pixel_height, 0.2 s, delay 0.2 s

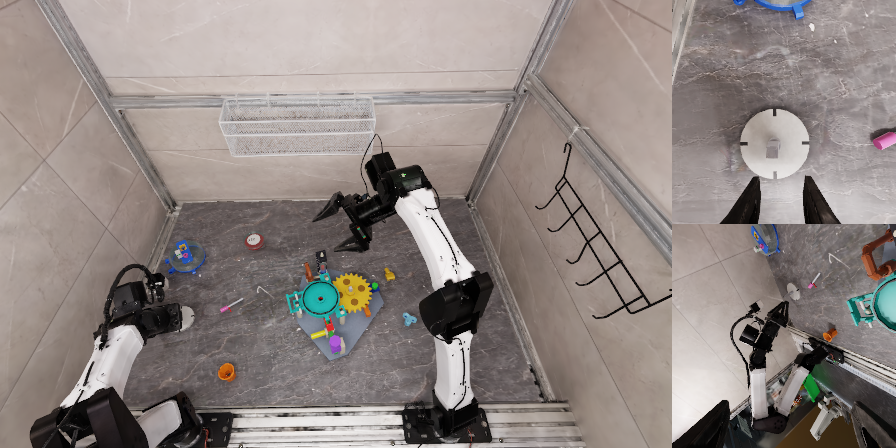R -22 583 453, -85 52 -13, 53 77 -36, 88. L -452 822 353, -9 87 49, 98 -2 21, 29. Camera 896, -1 77 64, 100 1 0

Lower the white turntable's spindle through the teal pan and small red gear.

R329232329498500508501 L171316075500499501499
